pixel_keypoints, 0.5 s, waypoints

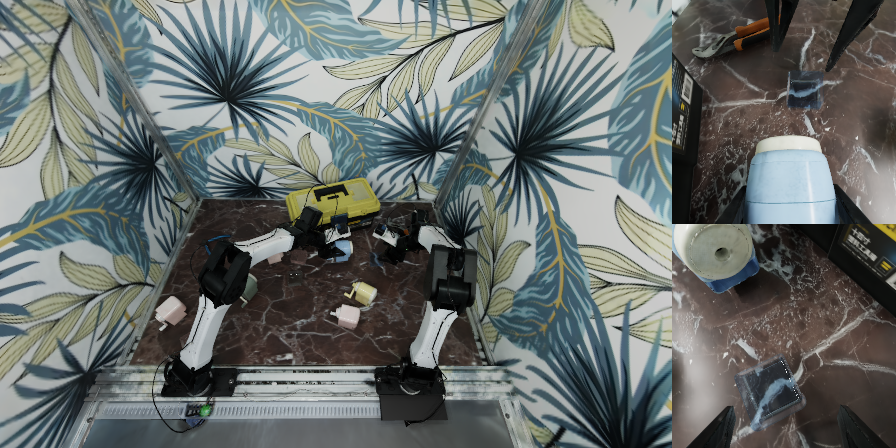R 183 103 977, -57 29 77, 41 -72 57, 73. L 19 89 960, 77 30 57, 12 80 -59, 55. Camera 896, 2 -62 -79

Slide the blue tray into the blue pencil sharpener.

R575527512545558486547523497 L484525530509553523509532517
